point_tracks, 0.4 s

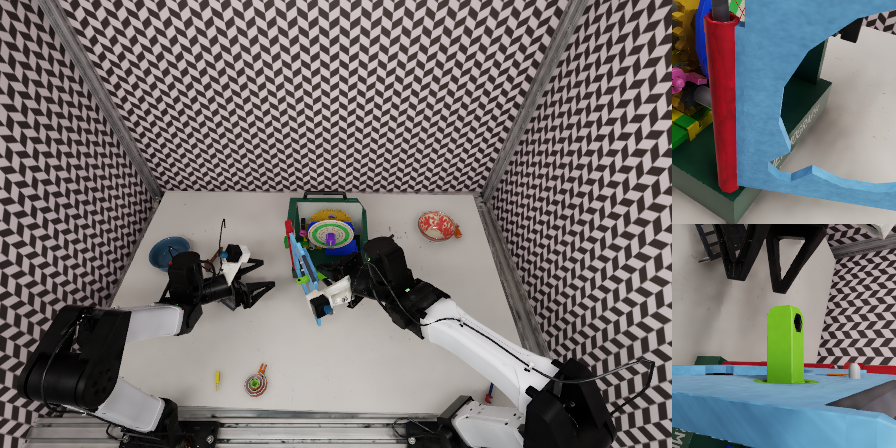R -26 107 748, -76 -8 65, -21 -91 -37, 20. L -179 125 851, 86 -21 47, 49 60 -63, 74. Camera 870, 0 -64 -77
0: (369.3, 283.4, 0.671)
1: (326.3, 280.4, 0.755)
2: (322.2, 265.0, 0.741)
10: (214.7, 288.4, 0.794)
11: (271.0, 287.5, 0.821)
12: (257.5, 261.6, 0.880)

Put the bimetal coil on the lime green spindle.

0: (369.3, 283.4, 0.671)
1: (325.3, 276.6, 0.752)
2: (323.3, 268.9, 0.744)
10: (202.4, 308.1, 0.729)
11: (261.0, 313.7, 0.785)
12: (242.6, 289.0, 0.844)
